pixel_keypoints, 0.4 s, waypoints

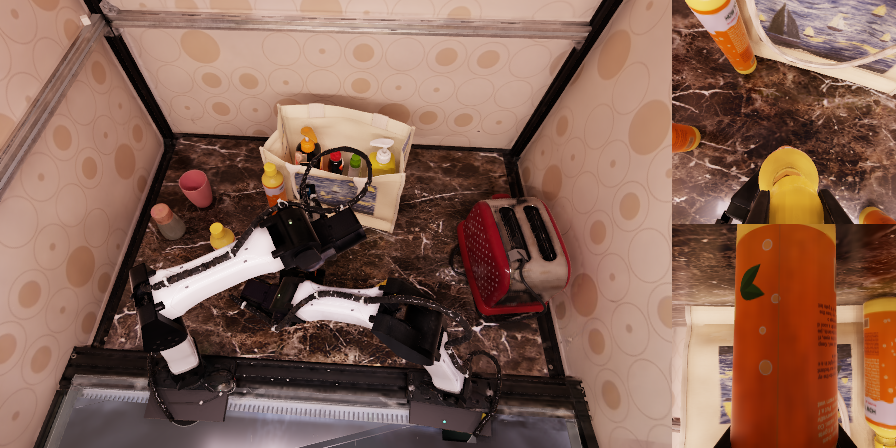R -59 93 930, 24 -50 83, -96 -24 13, 48. L -55 31 815, -5 -10 99, 100 -4 5, 30. Camera 977, 0 -50 -87

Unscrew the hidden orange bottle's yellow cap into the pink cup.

R460604500480559503471554497 L471530485477512485467513487
